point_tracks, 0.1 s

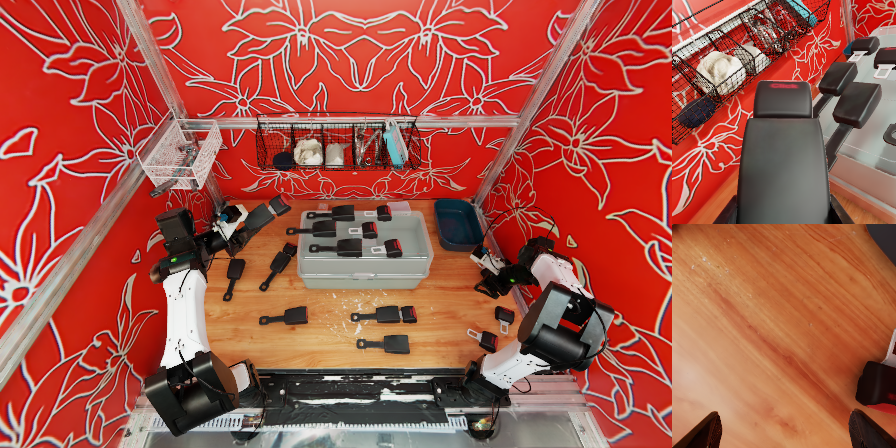R 480 184 879, -25 33 91, 72 -56 40, 73. L -227 -3 730, 65 -40 64, 63 76 -15, 48. Camera 887, 0 -65 -76
0: (515.5, 274.5, 0.770)
1: (476.6, 290.1, 0.860)
2: (491.1, 271.6, 0.898)
10: (209.1, 243.1, 0.653)
11: (258.9, 232.8, 0.725)
12: (244.3, 213.4, 0.735)

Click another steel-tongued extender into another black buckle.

0: (524.2, 267.6, 0.808)
1: (485.4, 278.7, 0.909)
2: (505.2, 266.3, 0.934)
10: (219.6, 240.8, 0.718)
11: (256.6, 223.8, 0.802)
12: (250.6, 218.7, 0.807)
